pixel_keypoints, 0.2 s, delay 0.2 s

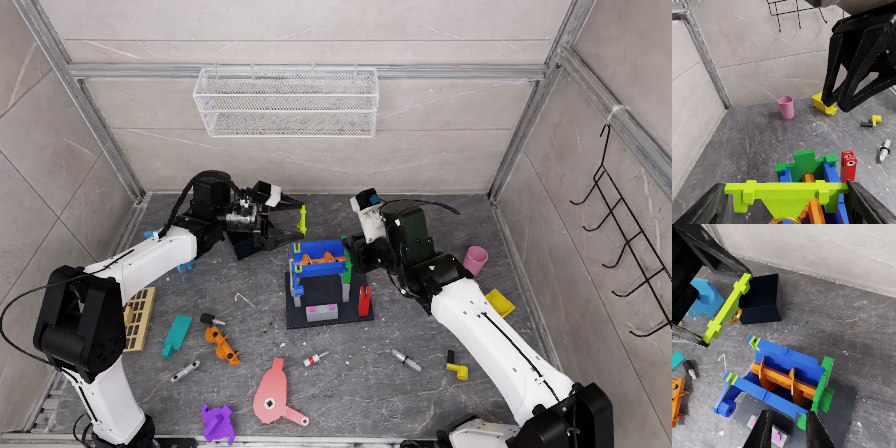R 33 36 760, -54 -16 83, 83 -27 48, 22. L -83 -8 794, 99 4 15, 5 86 -51, 75. Camera 873, 0 -65 -76

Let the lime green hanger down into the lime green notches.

R522515492486506509502503501 L399488507456498518455465488
